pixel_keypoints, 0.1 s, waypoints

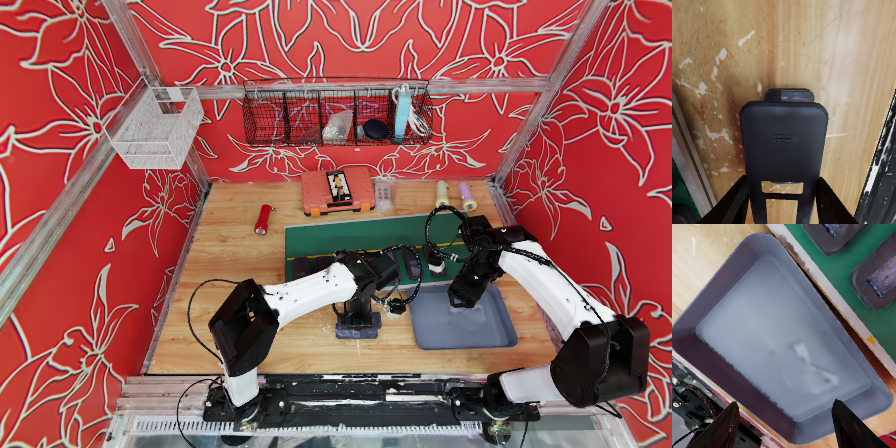R 323 182 785, -6 62 78, 63 -58 52, 68. L 58 252 799, 7 63 77, 1 78 -63, 47. Camera 864, -2 -61 -79

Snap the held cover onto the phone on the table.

R645576494621632492635591496 L520619504519651524519640489
